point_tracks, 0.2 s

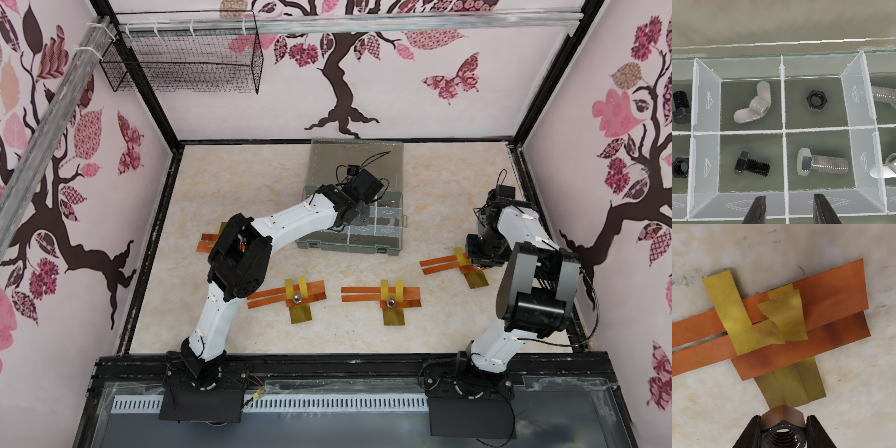R 373 100 1019, 5 52 86, 99 9 -11, 23. L 41 -35 1072, 8 -4 100, 99 10 -8, 24. Camera 995, -2 -53 -85
0: (493.4, 240.4, 0.917)
1: (471.4, 261.7, 1.022)
2: (488.6, 263.4, 1.017)
10: (348.6, 211.4, 0.953)
11: (359.0, 212.0, 1.070)
12: (342.8, 210.4, 1.074)

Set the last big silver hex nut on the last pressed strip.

0: (490.6, 240.5, 0.938)
1: (470.2, 259.3, 1.046)
2: (481.7, 260.3, 1.044)
10: (350.2, 210.5, 0.965)
11: (359.7, 209.2, 1.083)
12: (343.8, 207.8, 1.086)
